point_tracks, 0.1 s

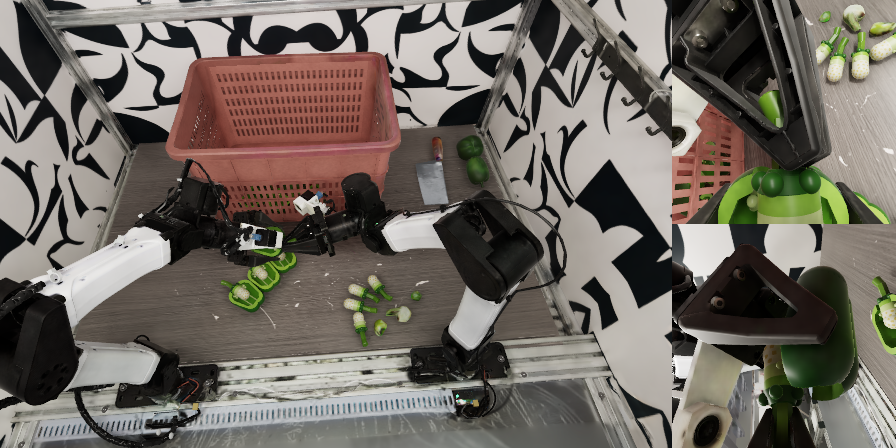R -100 43 762, -94 33 -6, 16 59 79, 11. L -133 39 802, 77 15 62, -11 99 -11, 66. Camera 841, -2 -57 -82
0: (342.5, 225.6, 0.769)
1: (285.5, 240.7, 0.749)
2: (289.4, 248.9, 0.774)
10: (221.1, 234.6, 0.728)
11: (272.0, 261.8, 0.798)
12: (276.9, 222.6, 0.807)

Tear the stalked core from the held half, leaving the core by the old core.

0: (343.7, 225.0, 0.765)
1: (287.2, 241.6, 0.752)
2: (289.8, 246.8, 0.768)
10: (221.1, 234.6, 0.728)
11: (272.1, 261.1, 0.798)
12: (276.9, 223.2, 0.807)
